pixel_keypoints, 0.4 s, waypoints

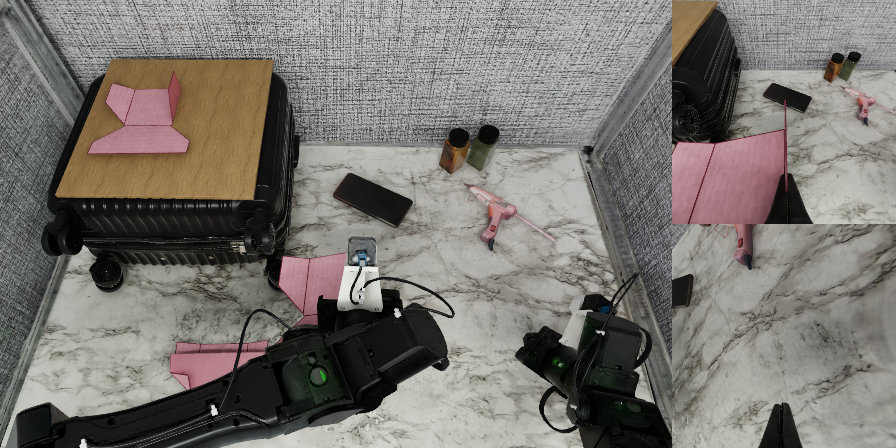R 321 190 784, -9 -16 98, 80 57 17, 0. L 35 78 653, 8 -50 86, 100 3 -7, 0. Camera 862, -1 -53 -85

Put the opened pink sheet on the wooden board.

R736723500689667500698677500 L465565430483488444471487443
